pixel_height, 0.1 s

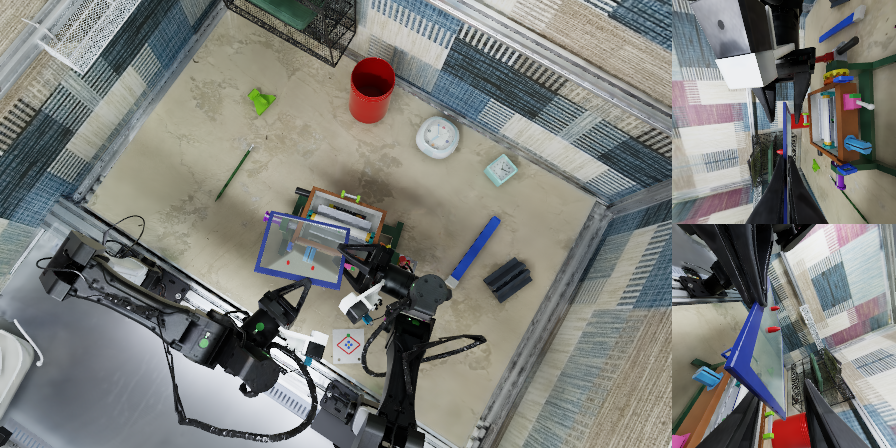R 14 930 110, -90 0 44, 21 -88 42, 44. L -58 911 51, 67 24 70, -13 97 -20, 4. Camera 1189, 0 98 18, 100 0 0

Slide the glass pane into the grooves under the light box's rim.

R340259254510500494501 L304286279500500500496
